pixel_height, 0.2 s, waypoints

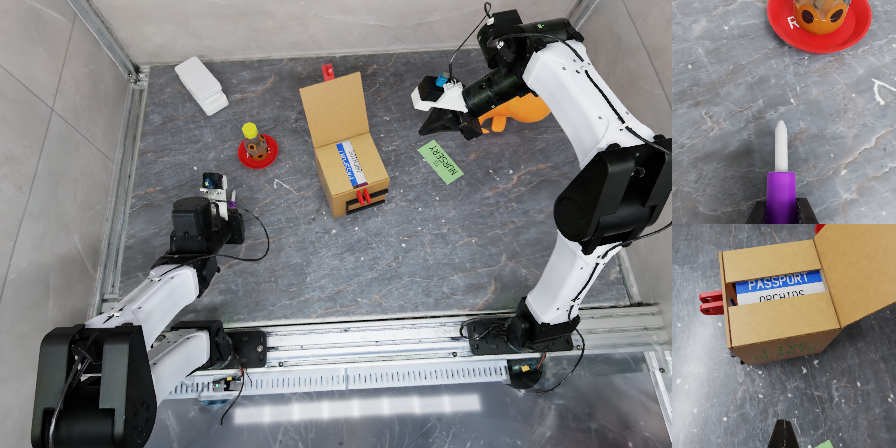R 163 607 407, -69 72 -9, -15 -1 99, 0. L -248 761 301, 4 71 70, 100 -2 -4, 14. Camera 804, -1 94 34, 100 2 0

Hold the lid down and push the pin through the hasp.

R415109207498498530500 L228209054500499500486
